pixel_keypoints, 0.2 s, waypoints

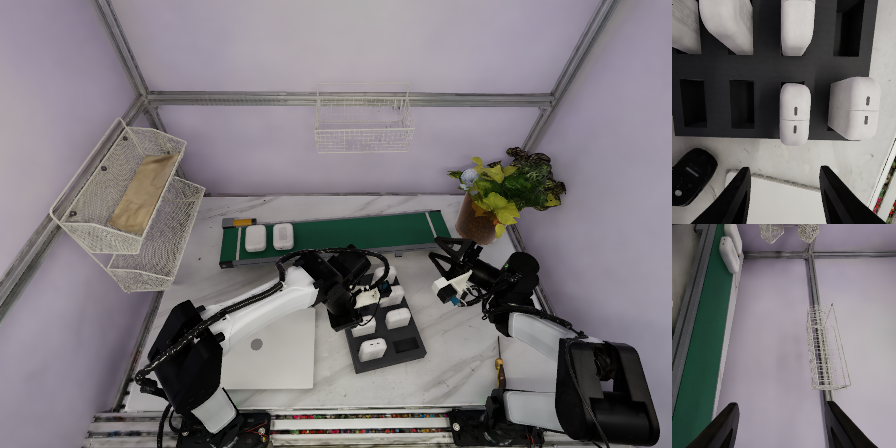R 246 62 808, -79 -48 39, 1 -65 -76, 61. L 33 219 798, 28 53 80, 23 77 -59, 47. Camera 887, 1 -64 -77

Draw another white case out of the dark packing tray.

R647577500596551497604524503 L500612497517662491510619499
